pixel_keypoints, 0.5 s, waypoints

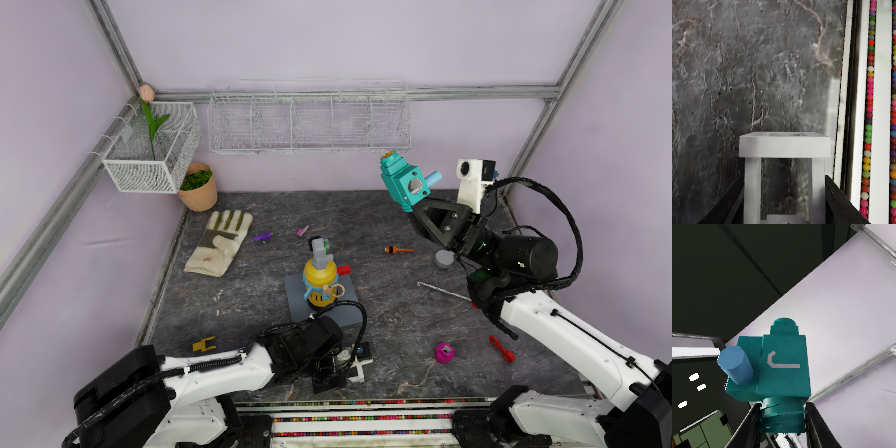R 113 -29 485, -82 -43 -38, -30 -24 92, 33. L 20 344 778, 56 44 70, 17 77 -61, 49. Camera 878, 0 -63 -77

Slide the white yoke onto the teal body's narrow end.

R628525511578478548571472485 L468666352494670426496650379
